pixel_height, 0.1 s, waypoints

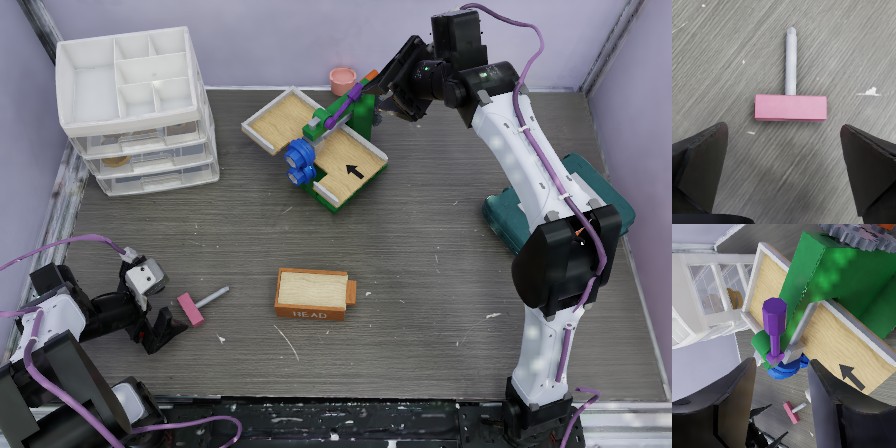R 73 706 644, -49 60 63, 66 73 -18, 39. L -286 925 354, 69 52 51, 60 0 -80, 83. Camera 980, 0 87 49, 100 0 0

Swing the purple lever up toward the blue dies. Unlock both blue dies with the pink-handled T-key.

R375092274499500502499 L177304055506503495499
